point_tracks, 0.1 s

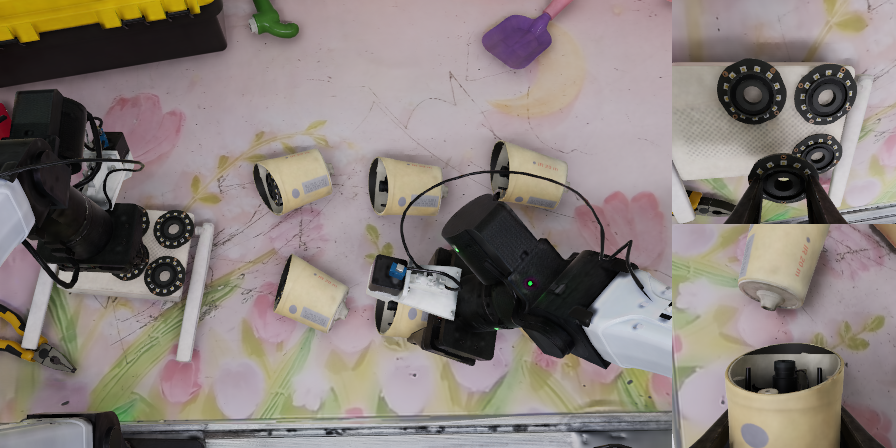R 95 96 819, -49 19 85, 20 -92 32, 62. L -238 37 835, 16 32 93, 98 3 -18, 33. Camera 861, -7 -33 -94
0: (496.8, 299.9, 0.717)
1: (416.5, 348.1, 0.805)
2: (428.7, 275.9, 0.832)
10: (70.8, 222.3, 0.723)
11: (145.3, 257.8, 0.831)
12: (101.4, 256.1, 0.840)

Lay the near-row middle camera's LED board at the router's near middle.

0: (493.7, 303.2, 0.726)
1: (417.8, 330.1, 0.823)
2: (424.4, 294.2, 0.835)
10: (68.8, 227.2, 0.735)
11: (123.0, 261.9, 0.846)
12: (106.1, 261.5, 0.848)
